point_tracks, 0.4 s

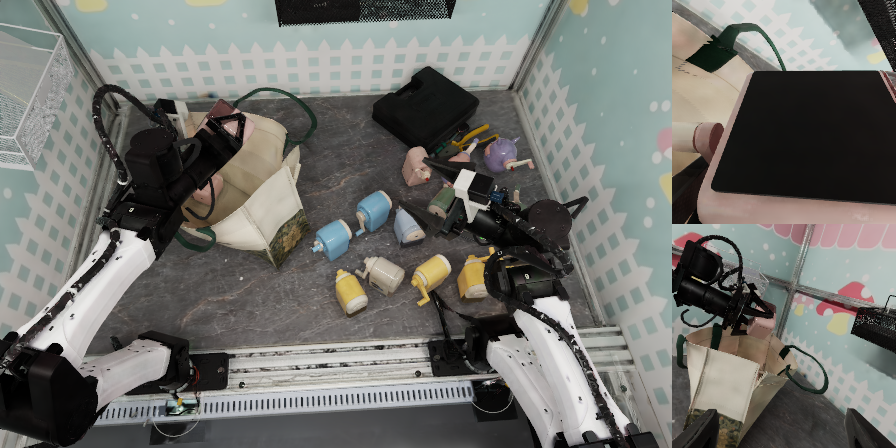R 131 -63 655, -87 -49 10, 50 -85 16, 75. L -194 -170 756, 38 -69 62, 62 -31 -72, 77. Camera 873, 0 -49 -87
0: (487.3, 220.8, 0.643)
1: (404.6, 209.3, 0.648)
2: (432.6, 159.0, 0.662)
10: (190.1, 170.9, 0.681)
11: (241.4, 117.6, 0.721)
12: (218.3, 142.7, 0.791)

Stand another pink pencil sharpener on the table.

0: (489.4, 220.6, 0.638)
1: (406.4, 206.4, 0.644)
2: (436.4, 156.4, 0.656)
10: (249.8, 163.2, 0.662)
11: (288.0, 98.2, 0.673)
12: (286.8, 116.4, 0.726)
